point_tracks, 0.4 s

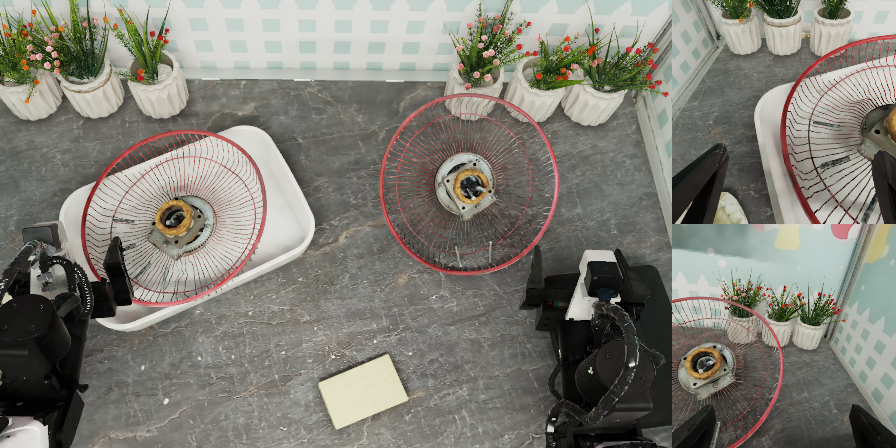R 305 44 773, 12 -87 49, 99 4 -16, 92. L -335 34 795, -13 -73 68, 99 -7 12, 92. Camera 867, 2 -43 -90
0: (585.4, 350.3, 0.715)
1: (531.6, 256.4, 0.782)
2: (624.6, 260.7, 0.764)
10: (62.3, 327.5, 0.714)
11: (122.6, 247.0, 0.802)
12: (33.1, 253.1, 0.789)

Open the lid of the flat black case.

0: (592.1, 357.0, 0.697)
1: (535.8, 263.5, 0.772)
2: (627.4, 272.9, 0.762)
10: (64.9, 331.0, 0.698)
11: (128.9, 249.3, 0.785)
12: (37.9, 253.2, 0.773)
